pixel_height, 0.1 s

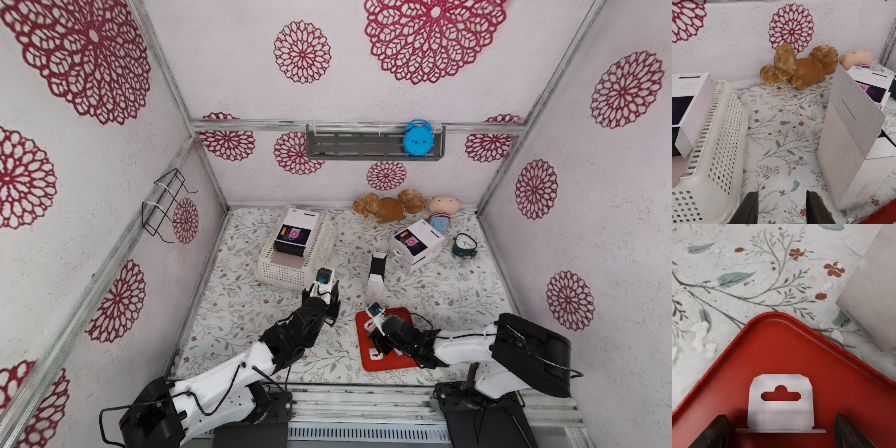R 129 919 328, -45 73 52, 75 -1 66, 62. L -15 710 382, 33 27 90, 94 0 -34, 29. Camera 937, 0 76 65, 100 0 0

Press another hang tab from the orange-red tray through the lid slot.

R376330014499501500499 L331283227500500500501
